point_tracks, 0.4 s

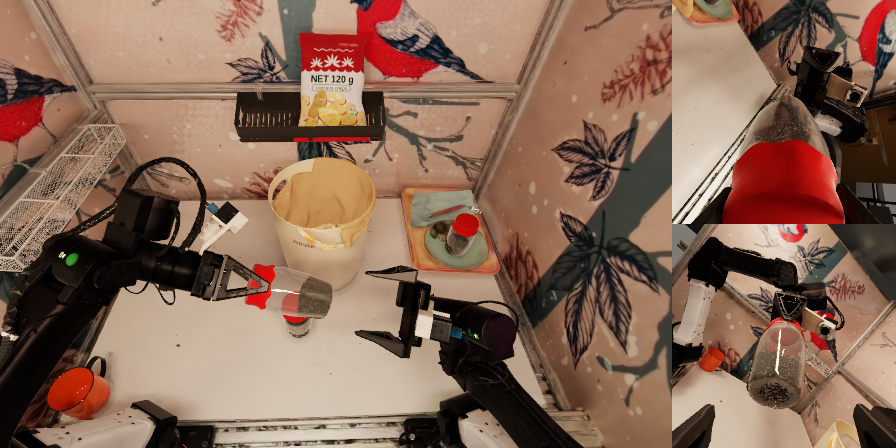R 53 131 540, -96 -18 -19, 18 -98 3, 93. L -129 98 526, 91 29 31, 36 -14 -92, 65. Camera 841, 1 -67 -74
0: (435.0, 313.8, 0.564)
1: (362.3, 338.6, 0.539)
2: (374.5, 270.1, 0.542)
10: (175.4, 267.4, 0.488)
11: (259.3, 286.6, 0.487)
12: (251.7, 285.1, 0.565)

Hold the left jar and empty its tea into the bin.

0: (429.5, 309.4, 0.556)
1: (354.8, 331.1, 0.530)
2: (370.8, 261.7, 0.533)
10: (179.0, 260.5, 0.482)
11: (261.5, 277.9, 0.487)
12: (260.7, 276.0, 0.530)
